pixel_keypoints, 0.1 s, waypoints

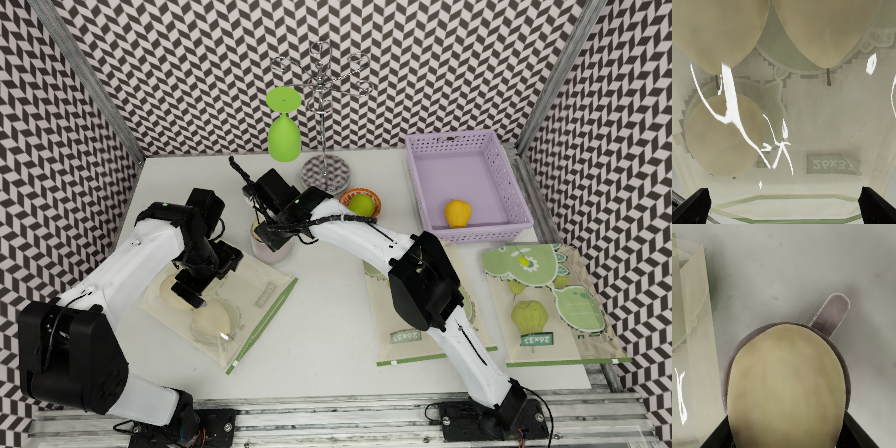R -145 16 902, -38 17 91, 65 -64 40, 55. L -254 130 821, 3 55 83, 54 -71 45, 92. Camera 861, -2 -55 -83

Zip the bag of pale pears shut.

R453497499424528495452490503 L364550500398563499365620502
